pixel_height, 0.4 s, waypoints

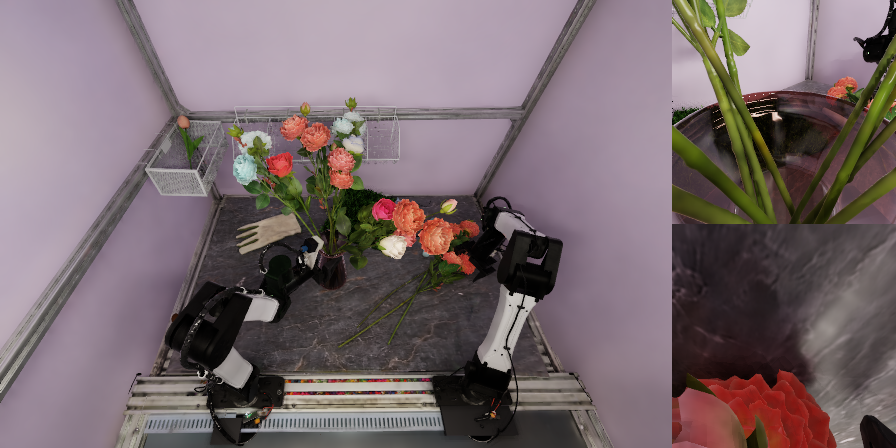R 453 857 489, -22 96 -16, 49 -3 -87, 87. L -20 708 466, 75 6 66, 66 -1 -75, 66. Camera 880, 0 78 63, 100 0 0

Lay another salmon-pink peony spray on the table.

R472261063501500500501 L330252172501500500497
